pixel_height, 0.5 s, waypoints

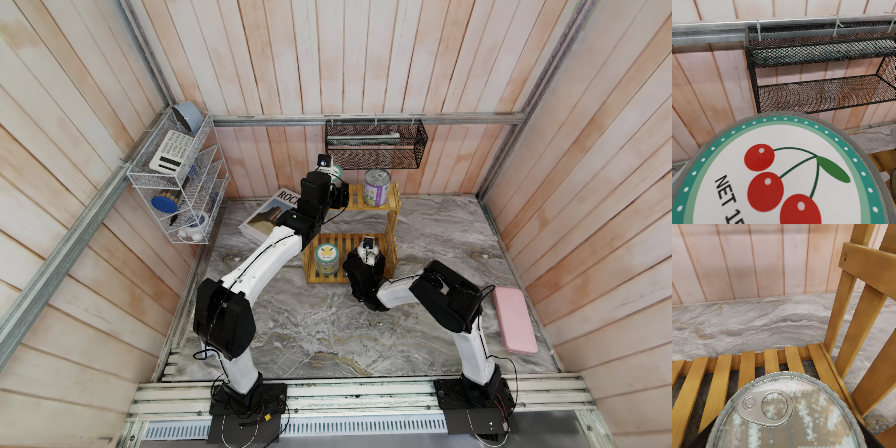R 107 827 544, 18 28 94, 98 -2 -19, 74. L -24 564 617, 19 27 94, 98 1 -19, 82. Camera 890, -1 78 63, 100 1 0

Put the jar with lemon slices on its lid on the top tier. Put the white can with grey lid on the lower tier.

R367253059501499501514 L329184321499501500507
